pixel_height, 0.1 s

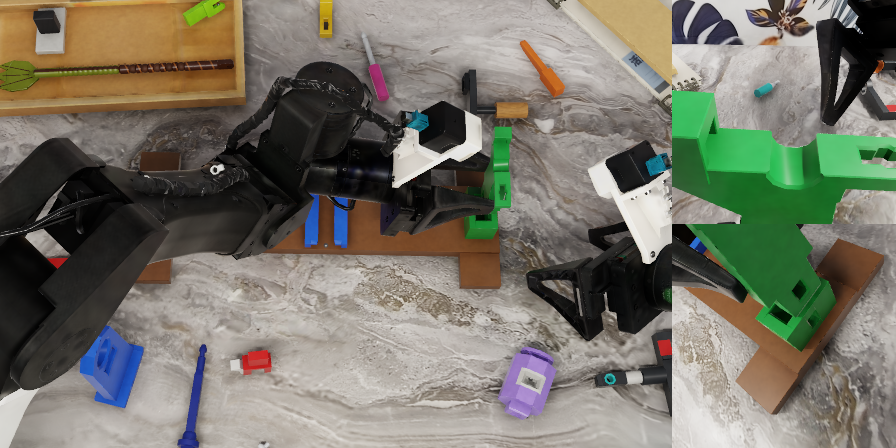R 235 747 259, -63 68 39, 74 37 56, 94. L 155 743 331, 98 21 -4, -3 -1 -100, 35. Camera 834, 2 93 36, 100 -3 0

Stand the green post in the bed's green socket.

R572260087500500500500 L478186094495498508465
